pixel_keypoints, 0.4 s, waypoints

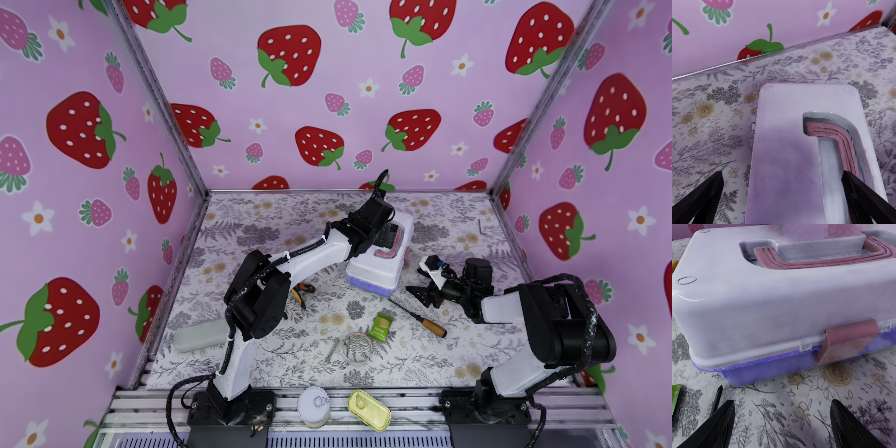R 236 166 908, -72 -14 68, 60 -62 51, 69. L 112 7 905, 27 -15 95, 93 28 -23, 92. Camera 877, 0 -63 -78

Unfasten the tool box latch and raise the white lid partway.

R619602500573598503585569498 L530529546554526541520510540
